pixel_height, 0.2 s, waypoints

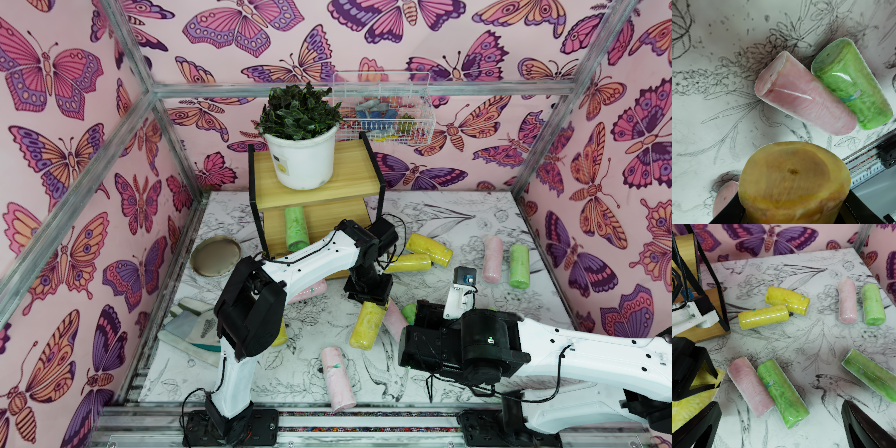R 215 618 299, 14 59 79, 98 0 -17, 88. L 90 753 376, 29 95 -14, 87 -32 -37, 42. Camera 867, -1 77 64, 100 1 0

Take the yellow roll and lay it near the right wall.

R447308249500500500501 L396298123494490486458
